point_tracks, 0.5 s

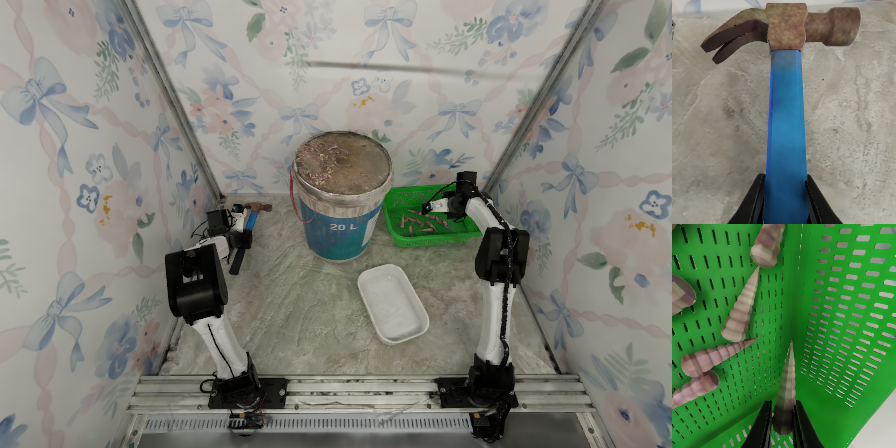R 442 -70 1108, 6 2 100, -13 -99 2, 14. L -329 42 1019, 9 -9 99, 99 8 -8, 25. Camera 884, 1 -63 -78
0: (458.3, 203.7, 0.988)
1: (447.6, 210.7, 1.107)
2: (446.4, 202.2, 1.108)
10: (230.9, 240.2, 0.900)
11: (252.0, 236.0, 1.017)
12: (240.3, 234.9, 1.021)

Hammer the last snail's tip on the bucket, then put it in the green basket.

0: (455.9, 210.6, 1.014)
1: (445.4, 219.9, 1.132)
2: (443.9, 207.7, 1.135)
10: (233.7, 242.1, 0.916)
11: (251.5, 237.5, 1.034)
12: (246.3, 236.9, 1.036)
